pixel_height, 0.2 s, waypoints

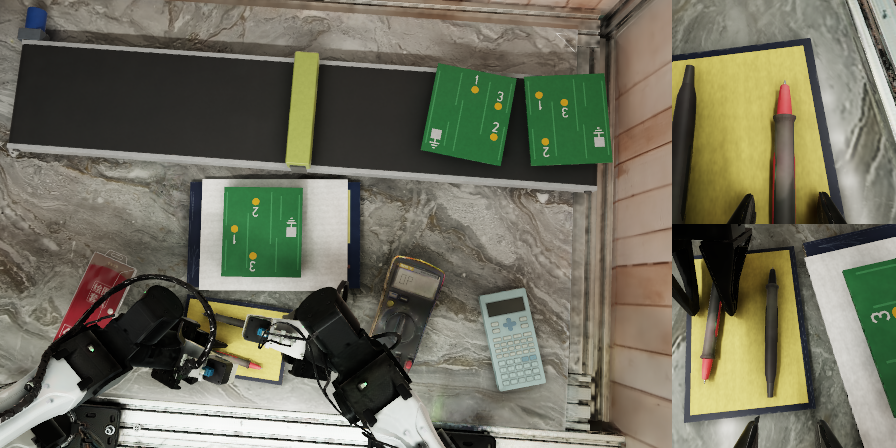R -85 887 -63, -60 78 14, 25 2 97, 32. L -207 954 -109, 60 78 -19, -28 -1 -96, 34. Camera 981, -1 99 11, 100 1 0

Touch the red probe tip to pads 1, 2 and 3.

R287330094500500500501 L216356027500500500500
